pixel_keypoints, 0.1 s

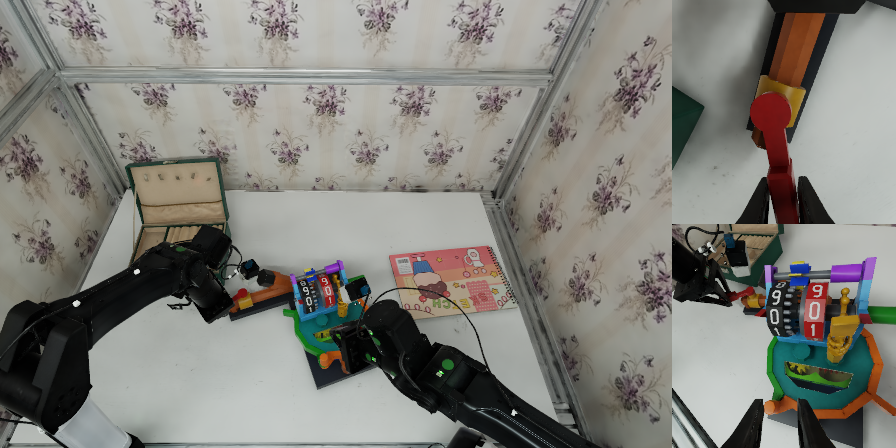R 10 201 737, -57 -4 82, 81 -23 55, 24. L -256 188 877, 6 51 86, 62 65 -43, 20. Camera 867, 2 -65 -76

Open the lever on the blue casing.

R548689500496666500514653500 L362591505384627508380609506
